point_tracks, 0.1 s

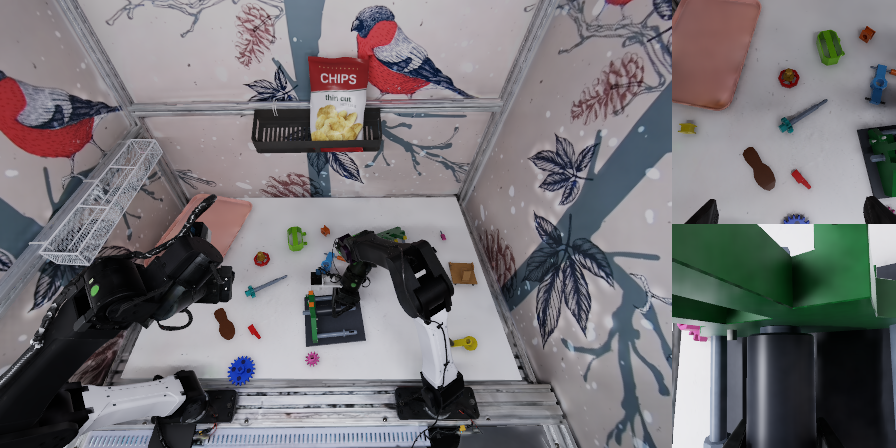R -2 257 873, -44 86 27, -6 -33 94, 32. L -265 110 620, -2 -2 100, 100 5 2, 80. Camera 881, -1 -64 -77
0: (353.7, 277.6, 0.840)
1: (335.8, 315.4, 0.848)
2: (334.8, 304.8, 0.897)
10: (182.2, 289.7, 0.500)
11: (234.8, 276.7, 0.621)
12: (187.2, 274.7, 0.619)

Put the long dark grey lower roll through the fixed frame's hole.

0: (353.7, 277.6, 0.840)
1: (335.5, 312.0, 0.863)
2: (335.1, 307.9, 0.882)
10: (210.5, 281.3, 0.564)
11: (251.0, 287.7, 0.675)
12: (223.3, 278.7, 0.686)
